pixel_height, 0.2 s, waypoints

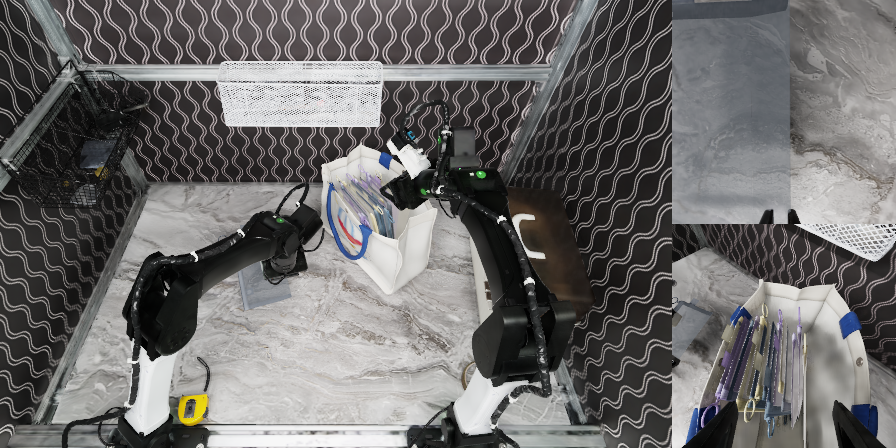R 135 584 588, -48 61 63, 77 -5 64, 70. L -129 806 501, -13 95 28, 95 4 29, 11. Camera 885, 0 78 63, 100 0 0

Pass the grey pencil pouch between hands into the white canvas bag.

R394195317487488514501 L293265119528519496489
